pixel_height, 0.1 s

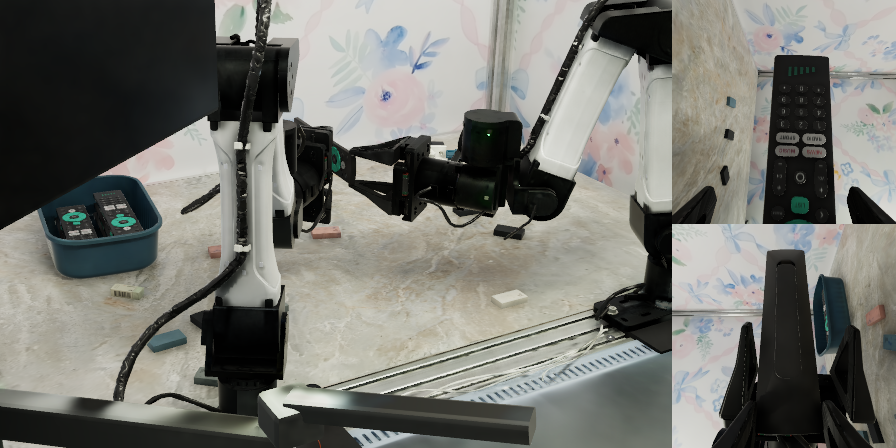R 38 468 1255, -91 -1 41, 0 100 1, 43. L -9 477 1303, 36 3 93, 0 -100 4, 83. Camera 639, 1 40 92, 100 -1 0

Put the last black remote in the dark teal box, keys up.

R360169170500500499489 L327157169503501500501
